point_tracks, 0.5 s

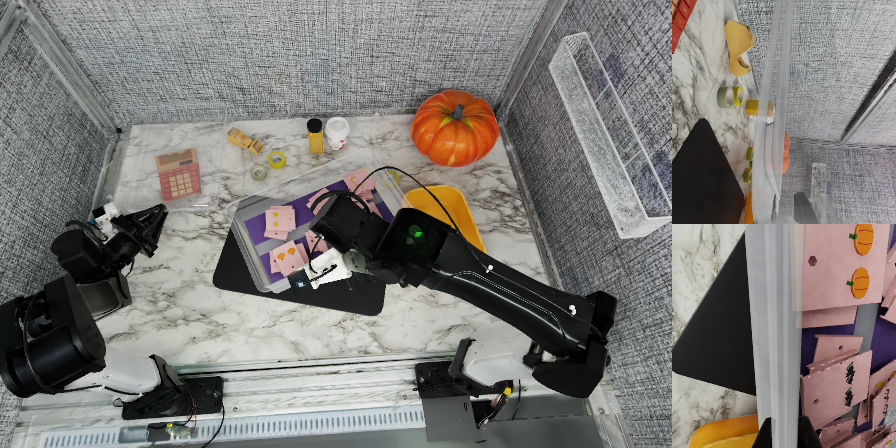R 9 53 702, -29 7 96, -40 -92 -5, 11. L -383 -28 849, 50 -71 49, 3 -55 -83, 13. Camera 889, 0 -48 -88
0: (364.8, 253.7, 0.588)
1: (344.4, 261.2, 0.703)
2: (337.7, 245.6, 0.701)
10: (118.4, 252.4, 0.790)
11: (158.2, 206.8, 0.836)
12: (163.3, 215.5, 0.863)

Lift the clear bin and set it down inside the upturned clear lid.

0: (359.3, 251.2, 0.590)
1: (336.3, 253.3, 0.704)
2: (332.2, 243.2, 0.702)
10: (118.5, 252.4, 0.790)
11: (159.2, 208.6, 0.841)
12: (162.3, 213.9, 0.858)
